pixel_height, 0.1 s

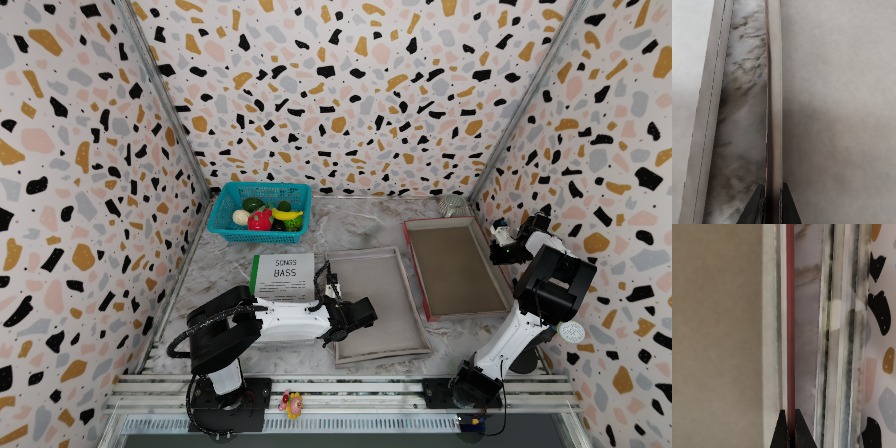R 573 807 544, -1 91 42, 100 -1 6, 5. L 10 812 353, -5 79 61, 99 -2 11, 11. Camera 862, 2 76 65, 100 -2 0

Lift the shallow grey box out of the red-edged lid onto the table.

R490263031495497501530 L333310041500499501525
